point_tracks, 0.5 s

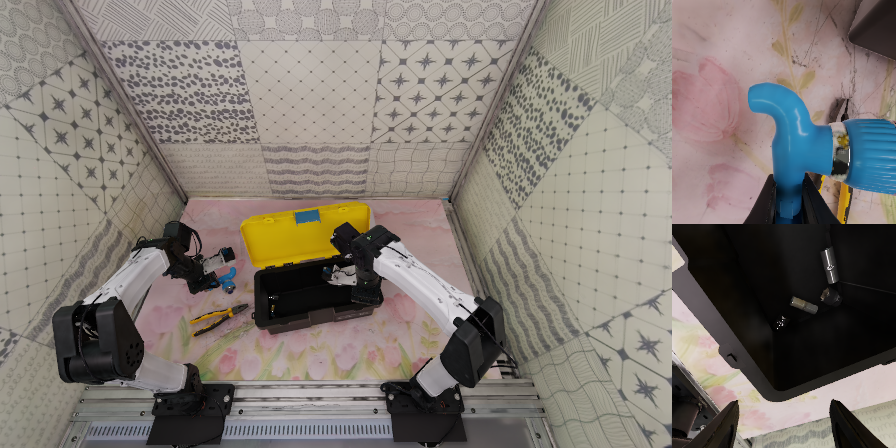R 88 178 764, 11 53 84, 20 -84 51, 66. L -372 179 862, 24 47 85, 52 67 -52, 18. Camera 884, 0 -63 -77
0: (367.8, 272.1, 0.663)
1: (366.2, 304.9, 0.742)
2: (370.6, 274.5, 0.786)
10: (187.8, 269.2, 0.760)
11: (216.6, 287.3, 0.852)
12: (212.9, 277.6, 0.872)

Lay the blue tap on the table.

0: (351.8, 279.7, 0.653)
1: (359.1, 312.6, 0.729)
2: (357.8, 280.8, 0.776)
10: (196.6, 257.7, 0.817)
11: (218.7, 273.9, 0.916)
12: (216.1, 269.5, 0.925)
